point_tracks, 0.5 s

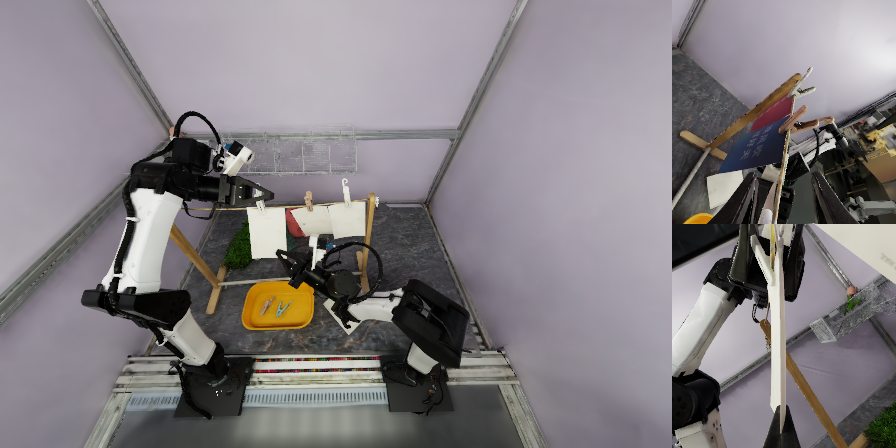R -150 80 544, -82 -56 -10, 8 -29 95, 1. L -169 -71 493, 99 9 12, 11 6 -99, 38. Camera 792, 0 -64 -77
0: (317.3, 277.6, 0.556)
1: (279.1, 255.4, 0.534)
2: (281.7, 252.2, 0.554)
10: (214.8, 189.4, 0.479)
11: (263.8, 193.8, 0.464)
12: (269.3, 195.9, 0.522)

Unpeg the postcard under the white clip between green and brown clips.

0: (317.1, 276.8, 0.554)
1: (279.1, 253.8, 0.531)
2: (281.7, 250.7, 0.550)
10: (216.2, 189.5, 0.485)
11: (266.0, 194.4, 0.484)
12: (268.8, 195.5, 0.514)
